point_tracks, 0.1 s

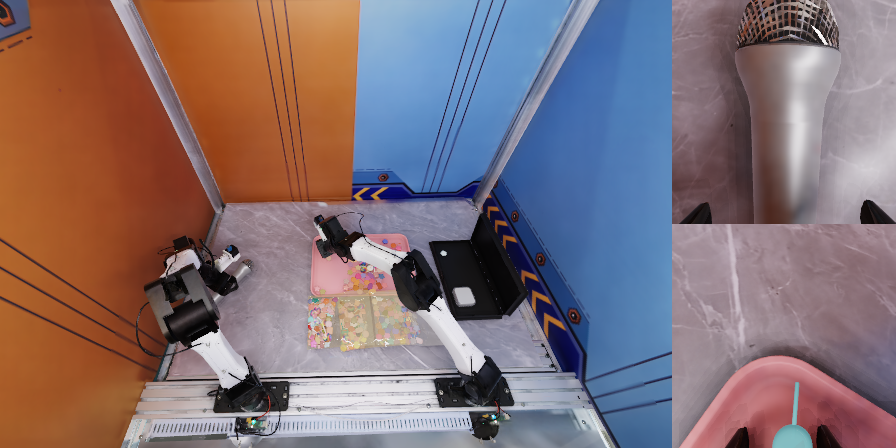R -47 79 1085, -36 3 93, 84 -43 34, 36. L -377 199 954, 21 38 90, 84 40 -37, 77. Camera 887, -2 -66 -75
0: (334.9, 245.2, 0.973)
1: (317.8, 247.2, 1.075)
2: (330.0, 240.8, 1.094)
10: (205.1, 273.9, 0.846)
11: (237.1, 288.5, 0.936)
12: (217.7, 274.9, 0.972)

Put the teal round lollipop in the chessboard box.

0: (335.5, 245.0, 0.975)
1: (318.2, 247.3, 1.077)
2: (330.6, 240.7, 1.096)
10: (207.0, 274.9, 0.856)
11: (238.0, 290.2, 0.944)
12: (219.2, 276.7, 0.981)
